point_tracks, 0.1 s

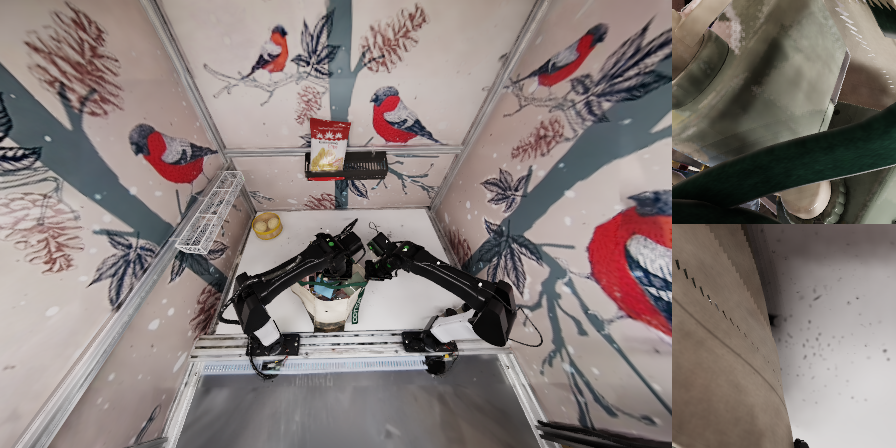R 129 214 759, -36 54 76, 93 17 32, 9. L 19 205 728, 14 56 82, 99 1 -17, 22. Camera 884, 0 -65 -76
0: (384.5, 266.2, 0.668)
1: (364.6, 276.7, 0.754)
2: (371.0, 277.3, 0.764)
10: (336.6, 265.0, 0.630)
11: (346.2, 277.1, 0.724)
12: (335.5, 276.5, 0.731)

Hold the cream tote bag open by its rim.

0: (384.6, 266.4, 0.666)
1: (364.5, 276.7, 0.753)
2: (369.6, 277.3, 0.761)
10: (336.7, 264.9, 0.630)
11: (344.8, 277.0, 0.725)
12: (336.9, 276.6, 0.730)
